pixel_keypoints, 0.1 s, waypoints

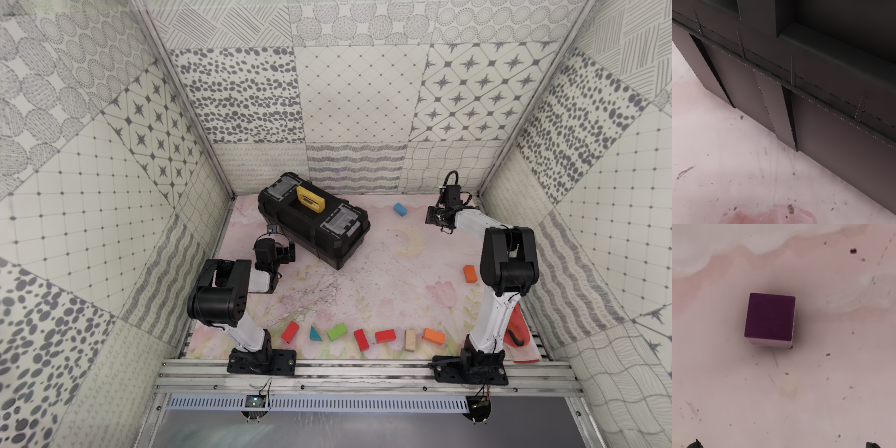R 401 -23 1029, 16 1 99, 97 20 -16, 61. L -218 77 990, -3 -41 91, 100 0 3, 93. Camera 895, -2 -61 -79

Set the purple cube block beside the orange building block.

R600478533585478532608488522
